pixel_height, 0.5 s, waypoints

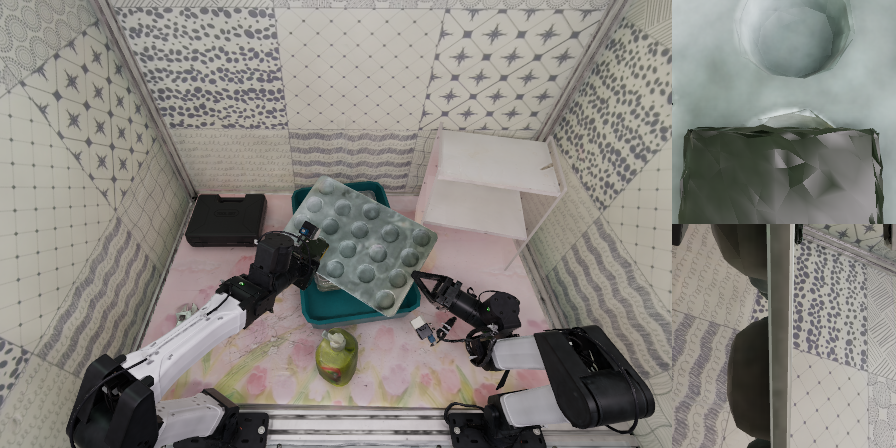R 194 681 403, -81 -11 57, -13 -92 -36, 4. L -66 679 461, 37 53 76, 84 15 -52, 51. Camera 884, 0 77 64, 100 0 0

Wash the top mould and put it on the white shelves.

R418275215508499501496 L308251217505499498496
